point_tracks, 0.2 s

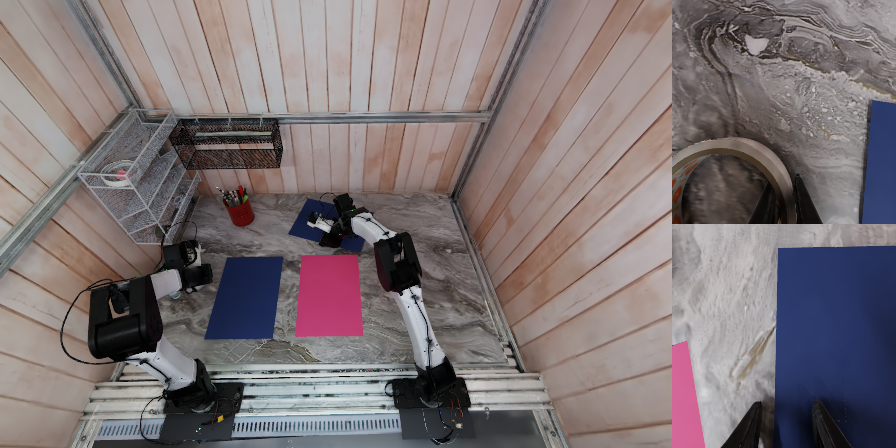R -47 61 1088, -57 36 74, 31 -73 60, 39. L -462 175 993, -10 11 99, 98 -15 11, 14. Camera 890, -1 -64 -77
0: (342.0, 228.8, 0.999)
1: (321.0, 245.9, 1.070)
2: (326.2, 234.0, 1.106)
10: (189.7, 276.8, 0.875)
11: (208.8, 273.3, 0.995)
12: (198.7, 275.0, 0.991)

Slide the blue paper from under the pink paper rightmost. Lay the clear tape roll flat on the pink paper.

0: (342.3, 229.5, 1.000)
1: (321.7, 247.2, 1.071)
2: (326.9, 235.2, 1.107)
10: (189.7, 276.8, 0.875)
11: (207.8, 273.5, 0.995)
12: (199.8, 274.8, 0.992)
